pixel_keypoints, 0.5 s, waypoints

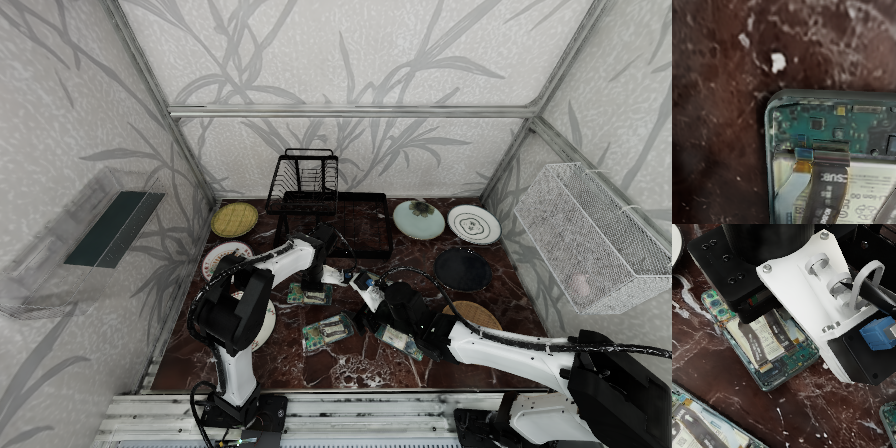R 54 205 705, -66 -9 74, 63 -60 49, 94. L -65 191 835, 0 54 84, -7 84 -54, 0. Camera 795, 0 -64 -77

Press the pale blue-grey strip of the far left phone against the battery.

R556635500506639497533588503 L477569512479594511480585511
